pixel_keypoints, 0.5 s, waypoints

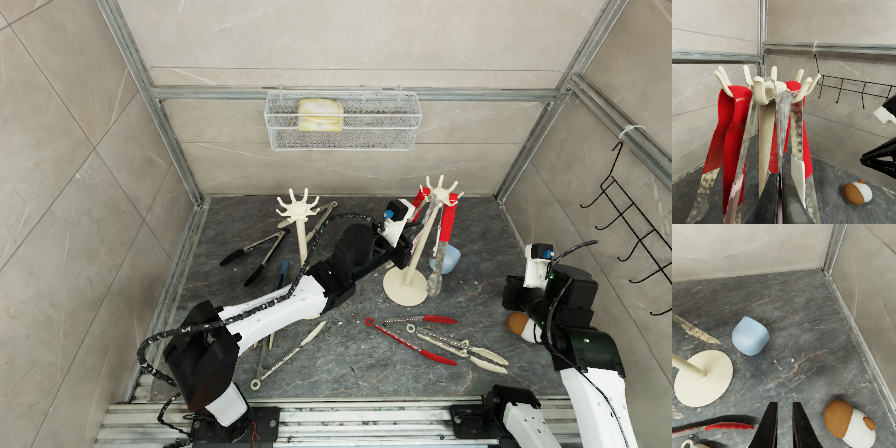R 411 129 735, 9 -28 96, 99 11 -7, 12. L 178 7 697, 82 -44 36, 57 59 -57, 4. Camera 886, 1 -64 -77

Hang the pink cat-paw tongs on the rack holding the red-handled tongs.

R703623501670583500682584501 L538548511586517507574501519
